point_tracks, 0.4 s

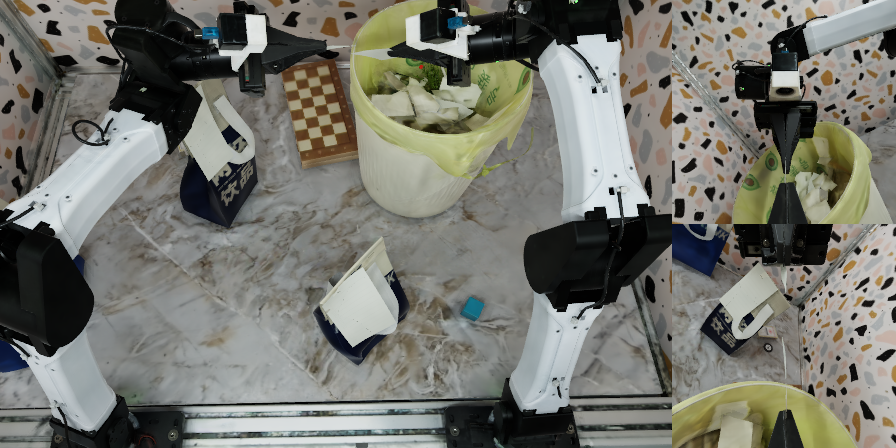R 81 -226 638, -91 -1 41, -5 -99 -13, 0. L -24 -212 582, 99 -4 -10, 5 99 13, 0. Camera 843, -1 -42 -91
0: (493.8, 37.9, 0.588)
1: (398.3, 59.4, 0.639)
2: (397.8, 43.6, 0.636)
10: (218.1, 54.1, 0.594)
11: (316.1, 55.1, 0.583)
12: (315.1, 37.8, 0.581)

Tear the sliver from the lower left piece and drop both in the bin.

0: (521.9, 38.9, 0.595)
1: (424.3, 54.0, 0.642)
2: (425.4, 38.9, 0.642)
10: (225.4, 53.9, 0.597)
11: (323.0, 53.0, 0.588)
12: (321.8, 36.0, 0.587)
